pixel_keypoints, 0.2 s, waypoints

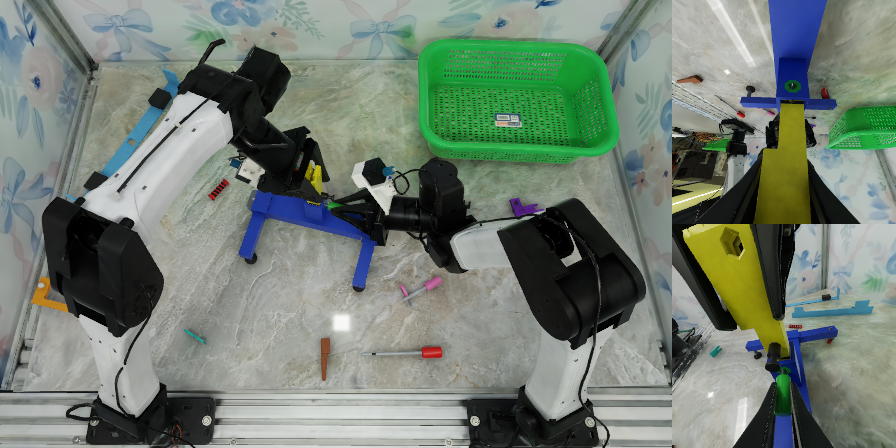R 7 -28 819, -95 -10 29, 25 -78 57, 14. L -29 -59 749, 61 45 66, 26 -89 37, 37. Camera 844, -1 -39 -92

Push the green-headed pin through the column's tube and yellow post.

R569485491500479503504464488 L431381495488424494478465497
